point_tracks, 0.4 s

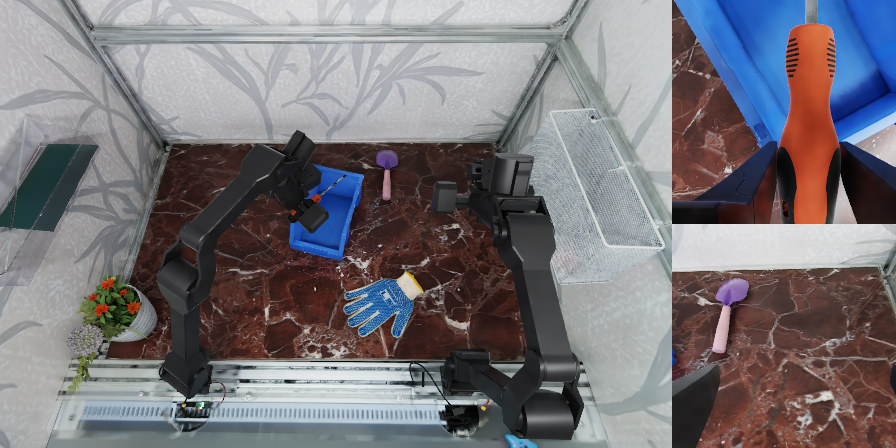R 286 -74 745, 4 -36 93, 100 3 -3, 86. L -90 -37 875, 16 31 94, 70 64 -33, 26. Camera 908, -1 -49 -87
0: (490.9, 207.2, 0.633)
1: (444.8, 189.1, 0.747)
2: (494.6, 190.3, 0.744)
10: (286.5, 190.3, 0.762)
11: (306.5, 215.2, 0.867)
12: (294.3, 203.7, 0.882)

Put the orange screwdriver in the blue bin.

0: (491.0, 207.4, 0.633)
1: (444.8, 189.1, 0.747)
2: (494.6, 190.3, 0.744)
10: (302.2, 189.4, 0.768)
11: (317.5, 209.3, 0.878)
12: (311.6, 205.0, 0.884)
